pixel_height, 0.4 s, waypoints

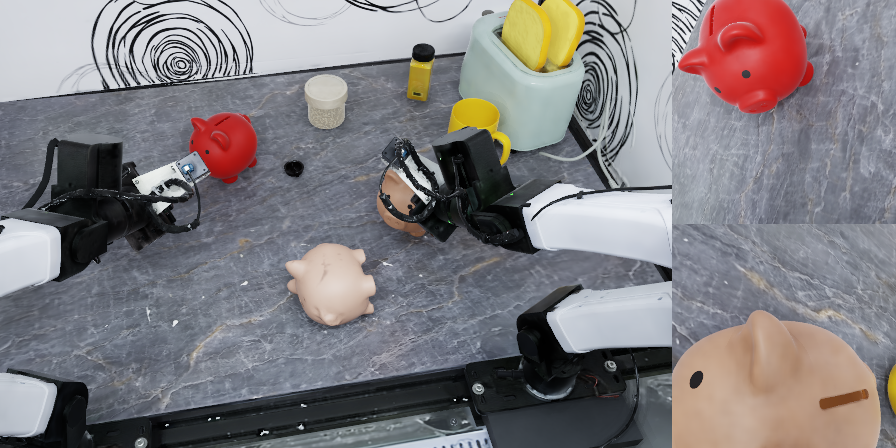R 130 672 633, -27 61 75, 63 -48 61, 19. L -246 638 599, 21 56 80, 53 62 -58, 9. Camera 780, 0 76 65, 100 0 0

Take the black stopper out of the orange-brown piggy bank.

R419195114489497509481 L169193146492502477499
